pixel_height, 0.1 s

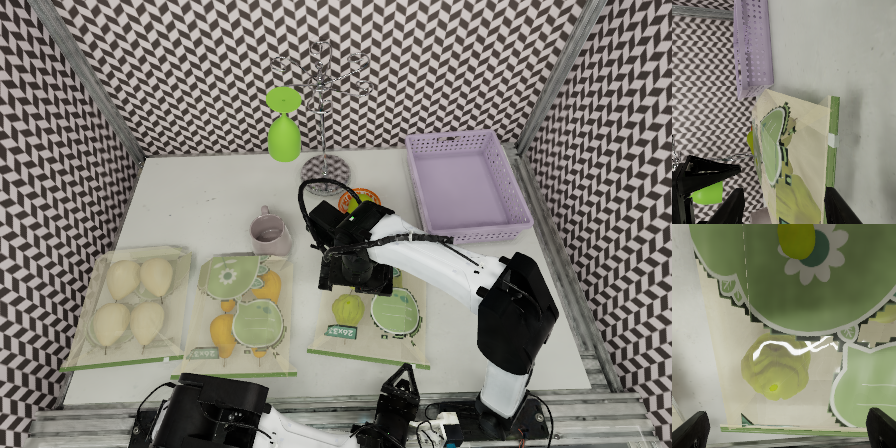R 23 738 328, -2 100 3, 99 2 -11, 94. L 113 769 157, 35 32 88, -4 95 -32, 50. Camera 861, -2 83 55, 100 2 0

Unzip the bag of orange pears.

R349281111494502481500 L405378093500500500501
